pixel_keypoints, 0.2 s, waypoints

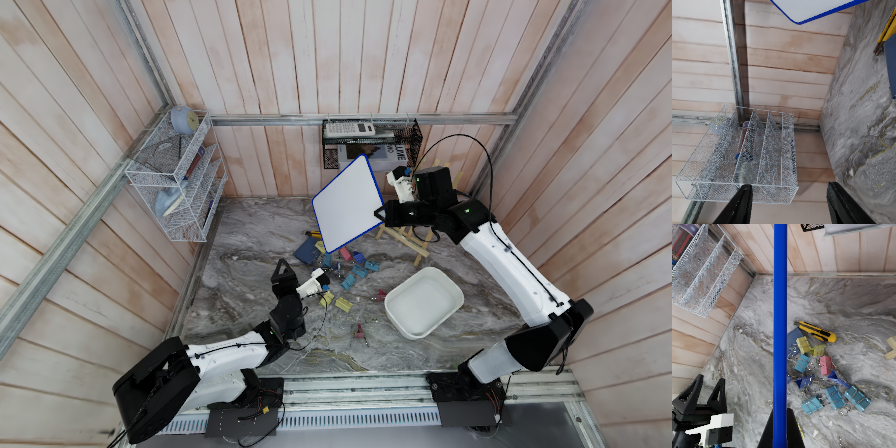R 115 -29 737, -63 -3 77, 77 -4 63, 6. L -147 126 790, -24 -74 63, 9 63 77, 49. Camera 884, 0 -63 -78

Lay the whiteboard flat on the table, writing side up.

R565489554522482514525484512 L457622479451572474448556482
